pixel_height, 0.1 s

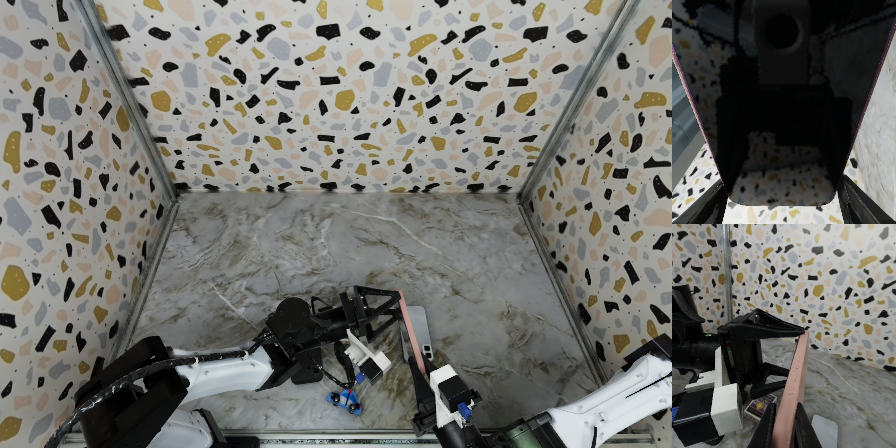R 141 596 222, -38 -2 92, 92 -12 38, 14. L 113 615 332, 96 -15 25, 14 99 8, 74. Camera 889, 1 76 65, 100 -1 0

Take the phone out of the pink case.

R408377291496490504486 L401303281499502502490
